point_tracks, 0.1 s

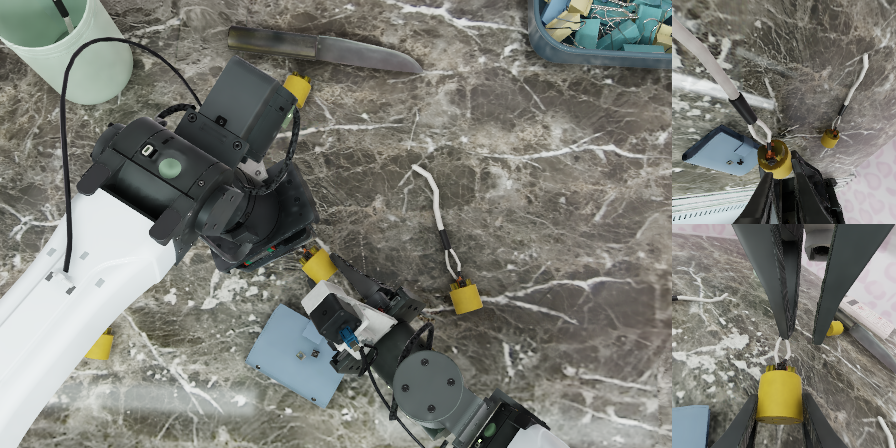R -8 54 682, -62 -65 43, 68 -73 -12, 31. L -37 12 646, 40 22 89, 84 -48 -25, 18. Camera 768, 2 -16 -99
0: (405.3, 361.1, 0.630)
1: (312.0, 293.4, 0.685)
2: (345.1, 258.3, 0.679)
10: (234.1, 206.3, 0.540)
11: (314.8, 227.1, 0.642)
12: (283.1, 245.4, 0.651)

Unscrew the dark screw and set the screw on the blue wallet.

0: (406.9, 362.0, 0.630)
1: (323.6, 283.9, 0.684)
2: (336.5, 270.1, 0.681)
10: (231.7, 211.6, 0.539)
11: (307.8, 231.4, 0.644)
12: (276.9, 249.1, 0.652)
